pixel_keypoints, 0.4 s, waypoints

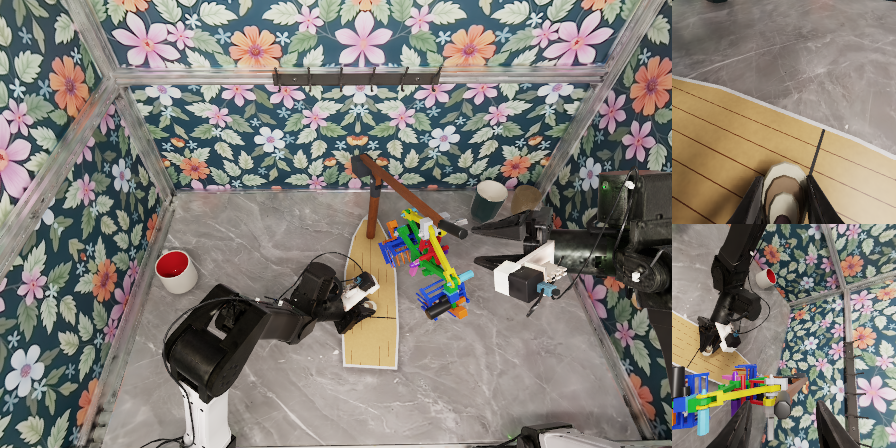R 216 33 572, -82 -2 58, -20 -93 -32, 46. L 75 198 933, 80 10 59, 35 71 -60, 32. Camera 900, 0 -63 -78

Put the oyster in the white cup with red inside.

R742541500648565501644500498 L441598477482600511475589497
